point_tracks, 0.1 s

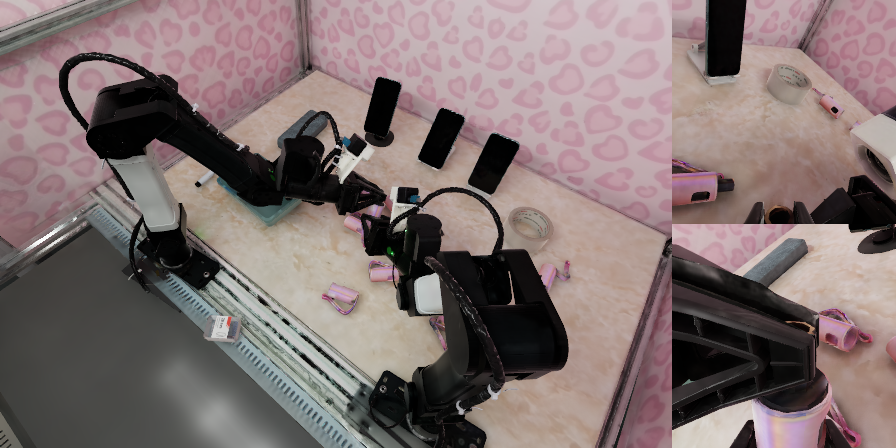R 79 -11 795, -41 -53 74, 87 2 50, 31. L 89 -61 771, 97 11 24, 16 50 -85, 13. Camera 733, 0 -58 -81
0: (403.1, 251.7, 0.707)
1: (363.0, 218.7, 0.783)
2: (382.2, 219.3, 0.808)
10: (322.7, 187.6, 0.742)
11: (380.7, 198.5, 0.757)
12: (376.6, 191.6, 0.785)

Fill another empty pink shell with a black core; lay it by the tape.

0: (402.7, 252.5, 0.708)
1: (368.0, 220.4, 0.792)
2: (375.5, 220.5, 0.802)
10: (321.1, 187.5, 0.742)
11: (378.0, 197.3, 0.765)
12: (375.4, 193.1, 0.781)
